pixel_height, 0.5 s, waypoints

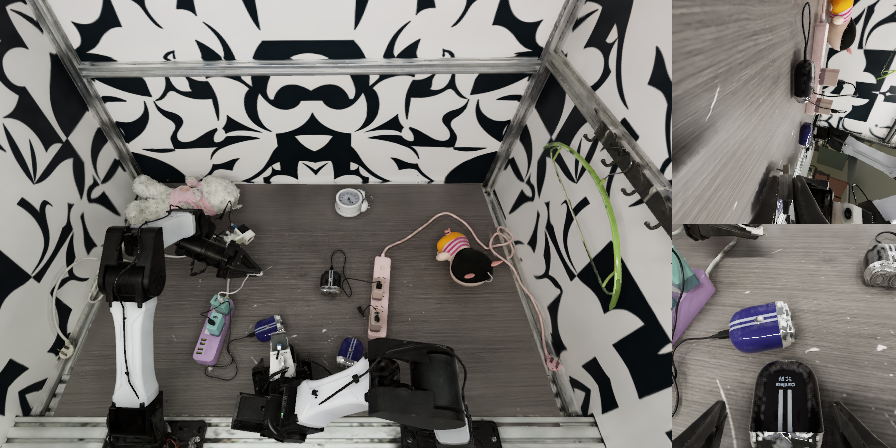R -121 846 283, -19 57 80, 98 6 19, 77. L -209 832 510, 90 38 -20, 38 -92 -4, 8. Camera 891, 0 78 63, 100 0 0

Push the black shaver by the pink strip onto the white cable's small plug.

R283364018499501493499 L255271059500500500492
